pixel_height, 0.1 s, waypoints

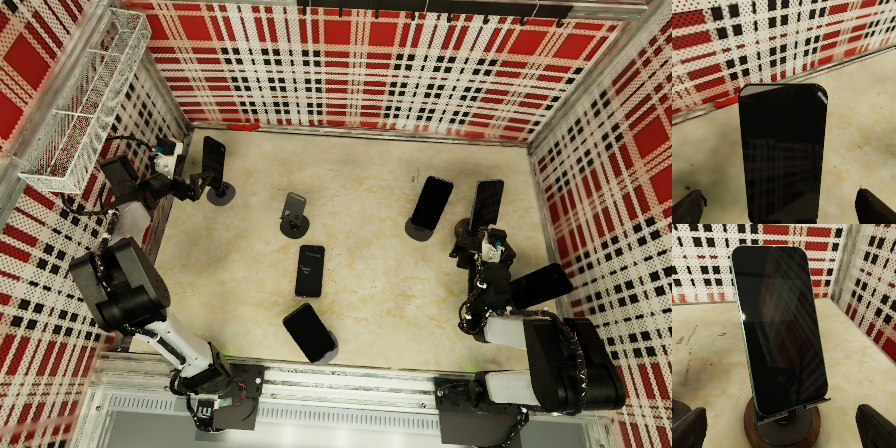R 382 805 342, 27 20 94, 96 -6 -26, 94. L -362 752 513, 50 39 77, 84 -1 -54, 93. Camera 915, 1 91 42, 100 -1 0

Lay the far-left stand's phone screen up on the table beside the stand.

R482236110 L201164154499499501501
